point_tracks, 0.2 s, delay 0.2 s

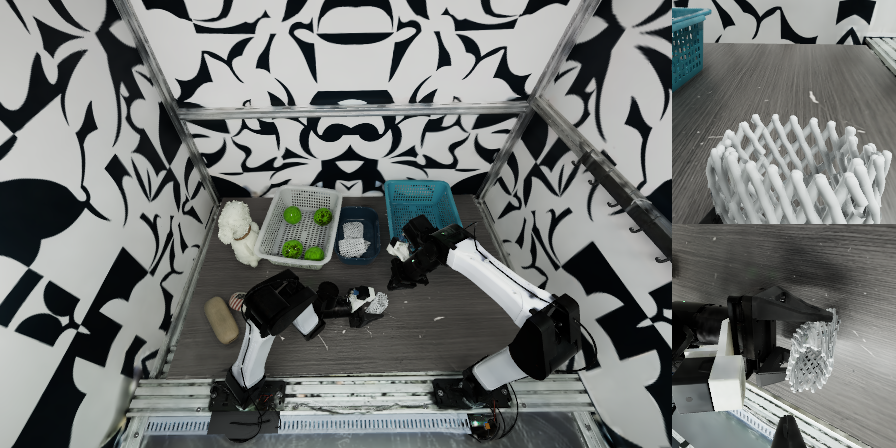R 155 176 800, -49 60 63, 86 21 46, 0. L 128 259 889, 97 2 23, 14 77 -63, 57. Camera 907, 0 -63 -78
0: (419.6, 264.6, 0.724)
1: (388.2, 286.0, 0.795)
2: (393.7, 286.7, 0.805)
10: (339.9, 308.5, 0.861)
11: (379.8, 318.5, 0.865)
12: (374.3, 295.2, 0.913)

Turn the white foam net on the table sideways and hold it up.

0: (416.7, 267.8, 0.733)
1: (386.1, 289.1, 0.804)
2: (391.6, 289.9, 0.813)
10: (339.8, 308.6, 0.861)
11: (379.9, 318.8, 0.865)
12: (374.2, 295.1, 0.914)
